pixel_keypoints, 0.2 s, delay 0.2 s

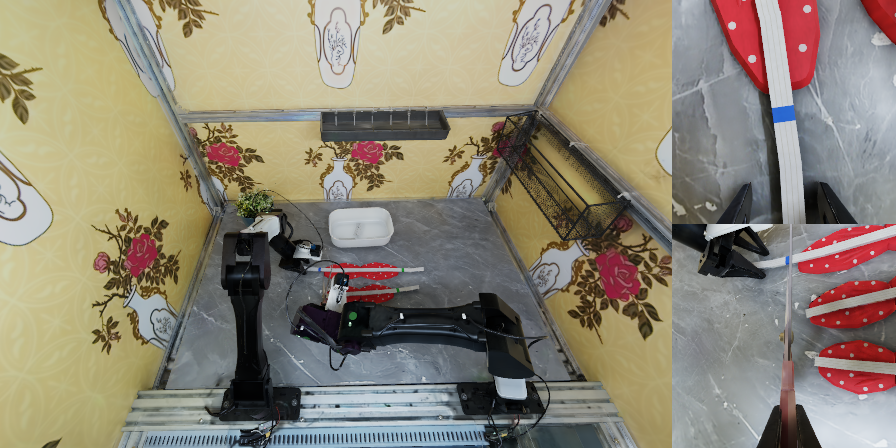R -28 235 736, -21 3 98, 94 26 20, 9. L -111 151 983, 50 63 60, -19 75 -63, 42. Camera 851, -2 -66 -75

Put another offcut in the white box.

R499654500487630501493633499 L449535500467575501470556495
